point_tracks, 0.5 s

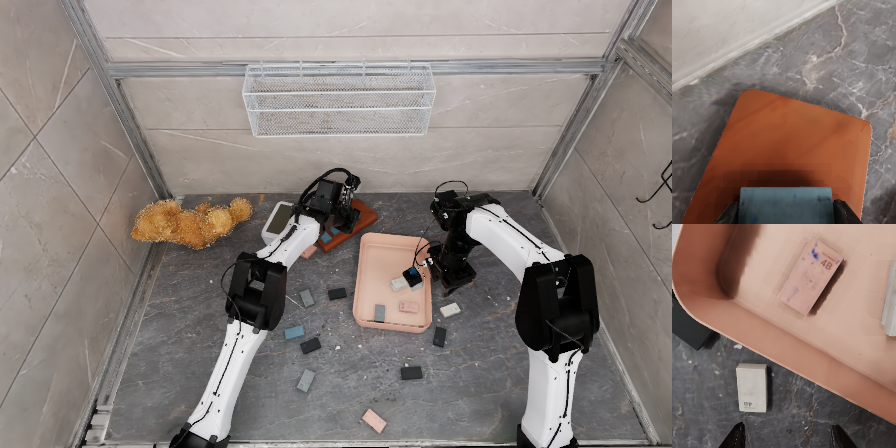R 250 144 925, -6 71 70, -37 -67 64, 43. L 40 -26 1123, 43 -4 90, 82 43 -38, 44. Camera 885, -1 -65 -76
0: (455.9, 251.2, 0.841)
1: (449.2, 295.3, 0.905)
2: (434.7, 274.9, 0.945)
10: (331.3, 215.9, 1.015)
11: (359.2, 219.7, 1.111)
12: (340.7, 210.4, 1.135)

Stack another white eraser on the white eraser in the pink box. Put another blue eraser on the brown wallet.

0: (475.1, 263.9, 0.840)
1: (464.2, 306.5, 0.906)
2: (448.2, 285.1, 0.944)
10: (331.3, 215.9, 1.015)
11: (357.2, 218.8, 1.114)
12: (342.6, 211.5, 1.133)
